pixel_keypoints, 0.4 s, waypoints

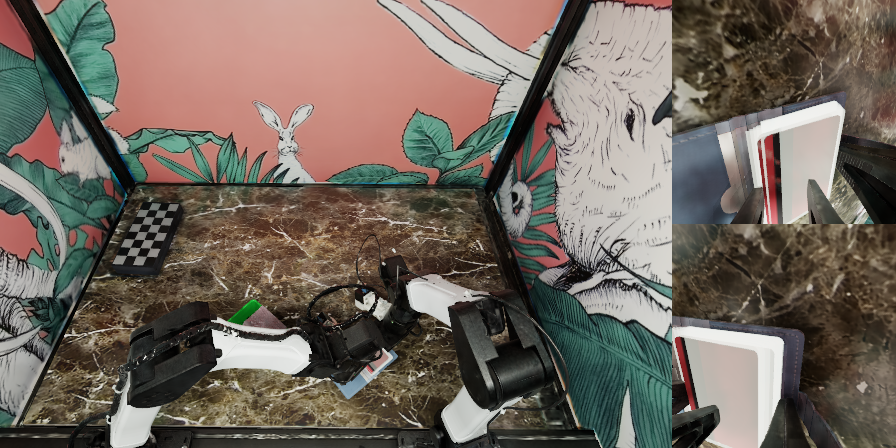R 112 275 894, -21 65 73, 73 -39 56, 0. L 61 301 863, 40 29 87, 68 -73 -7, 29. Camera 881, 1 -63 -77

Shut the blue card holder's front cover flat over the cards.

R564637503544677504550670504 L509693501538677500521704502
